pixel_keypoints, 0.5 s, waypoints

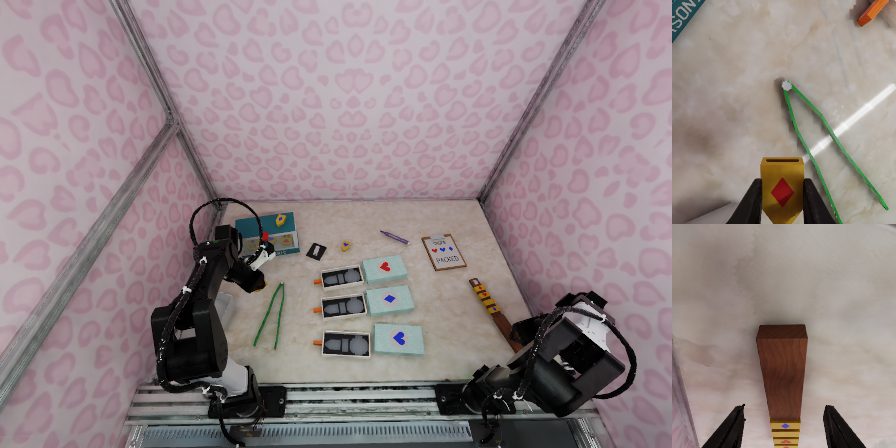R 540 320 814, -5 47 88, -96 21 -17, 52. L -242 185 875, 26 47 84, 78 42 -47, 27. Camera 893, 0 -64 -77

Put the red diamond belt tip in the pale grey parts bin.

R714655500693660499674668501 L370582458397601473393598456
